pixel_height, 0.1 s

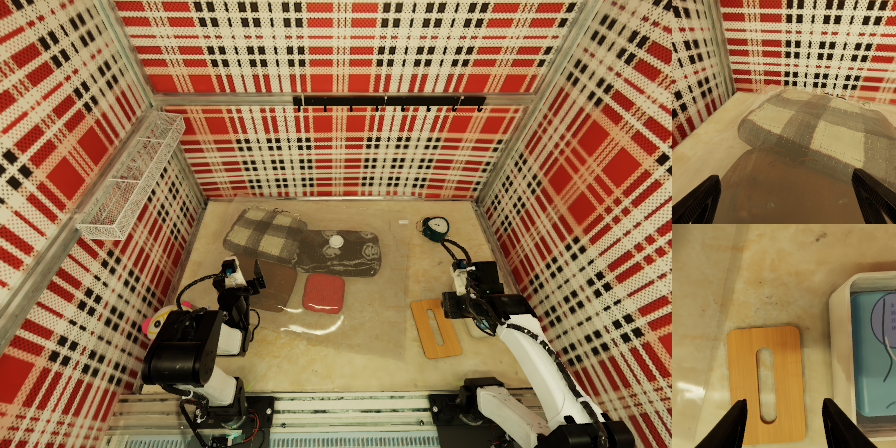R 341 786 351, -2 90 43, 100 -1 7, 53. L -283 787 468, -18 11 98, 98 -6 19, 92. Camera 912, 1 78 63, 100 -1 0

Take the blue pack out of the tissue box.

R468301137493495500528 L241267125
